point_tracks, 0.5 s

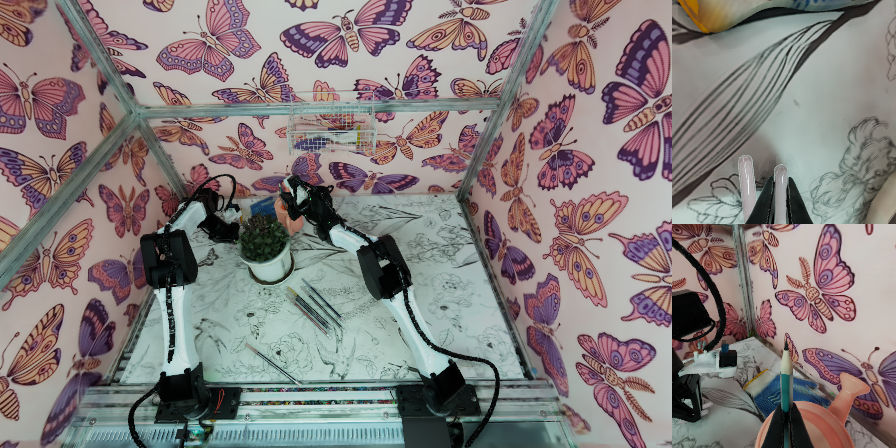R -177 -97 977, -79 -42 45, 62 -61 50, 6. L -366 66 1061, 31 49 82, 94 -2 -35, 8. Camera 864, -2 -64 -77
0: (310.4, 209.8, 0.923)
1: (281.5, 197.9, 0.971)
2: (287.0, 193.5, 0.984)
10: (216.6, 226.1, 0.963)
11: (240.8, 241.7, 1.056)
12: (234.6, 241.6, 1.066)

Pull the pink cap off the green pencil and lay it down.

0: (310.1, 214.1, 0.942)
1: (283.2, 202.3, 0.996)
2: (287.3, 199.0, 1.005)
10: (216.7, 226.4, 0.962)
11: (240.0, 242.3, 1.056)
12: (235.6, 242.3, 1.063)
